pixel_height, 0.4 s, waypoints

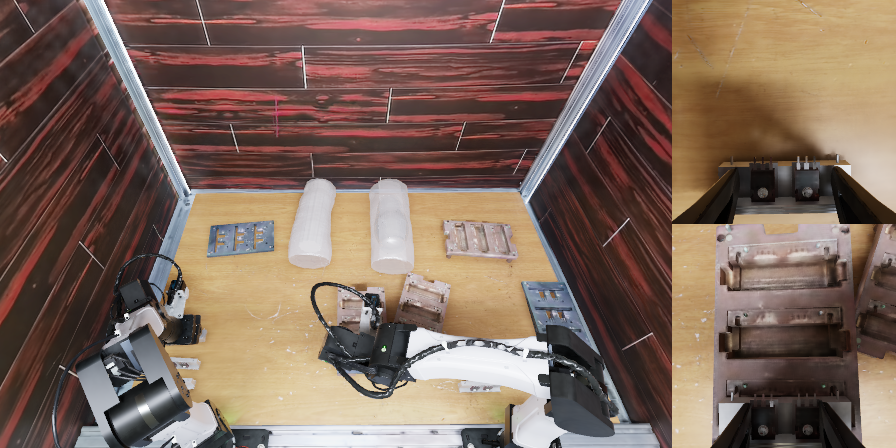R 59 777 286, -5 87 50, 100 7 -3, 44. L -382 866 357, -1 94 33, 100 -1 4, 62. Camera 890, 0 78 63, 100 1 0

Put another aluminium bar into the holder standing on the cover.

R365348101500499499456 L186332024500500500501
